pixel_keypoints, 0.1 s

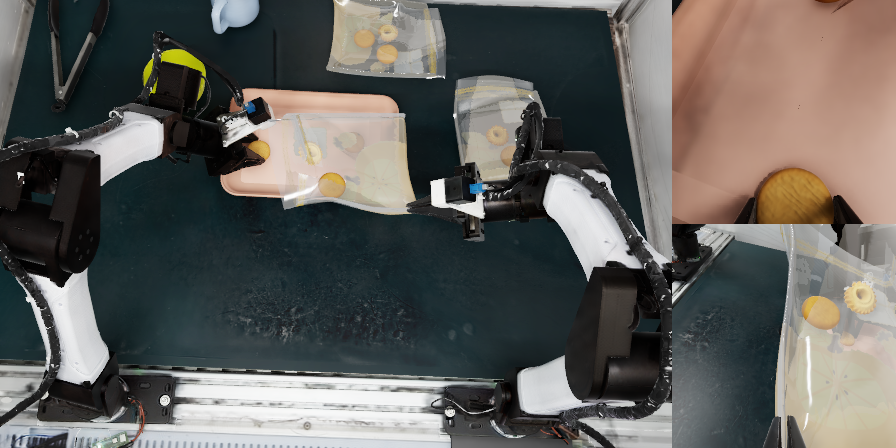R 116 -23 812, -94 8 33, -3 -99 14, 2. L -144 -131 1000, 64 6 76, 29 91 -31, 41. Camera 918, 0 -33 -94

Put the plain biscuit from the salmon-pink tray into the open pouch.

R668472504582489504581472503 L362367491423407493415366491
